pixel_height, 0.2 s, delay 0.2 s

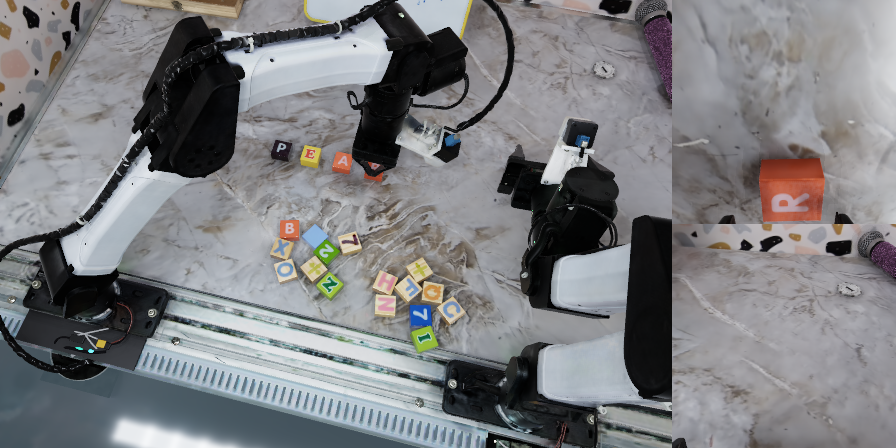R 322 615 385, 25 32 91, 97 -8 -24, 94. L 65 659 411, -2 100 -1, -25 -1 -97, 42. Camera 697, 0 91 41, 100 0 0

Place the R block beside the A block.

R552158082500500500500 L347121124500499500501
